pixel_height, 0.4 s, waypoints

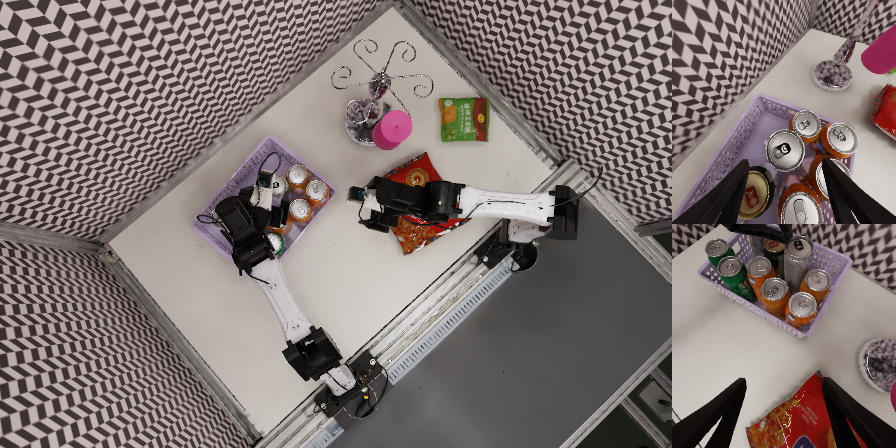R 75 1195 212, -62 78 9, 14 -1 99, 77. L -160 1194 249, 21 62 76, 96 0 -26, 73. Camera 1382, 0 99 14, 100 0 0

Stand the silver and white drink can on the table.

R366206187500500500501 L275186150499490499501
